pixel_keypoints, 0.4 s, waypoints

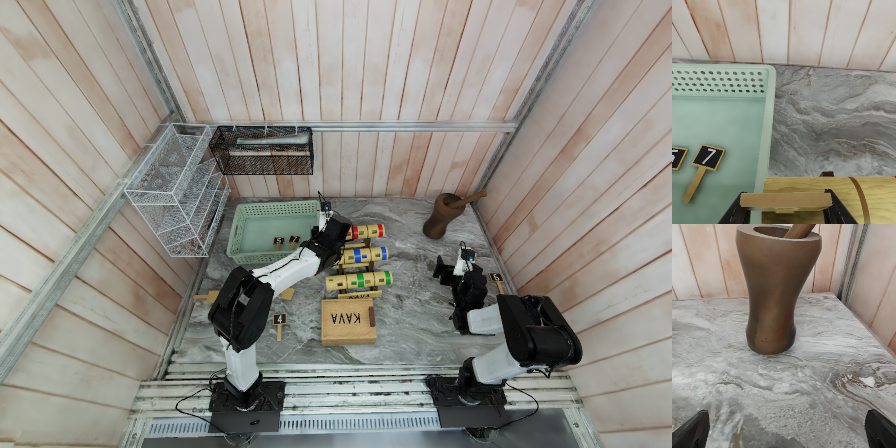R 399 124 927, 16 -60 79, 99 12 -11, 93. L -32 15 932, -9 -34 93, 99 -8 7, 43. Camera 904, 0 -63 -77

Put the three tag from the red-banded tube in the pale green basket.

R624596500 L493521467498499471482501472
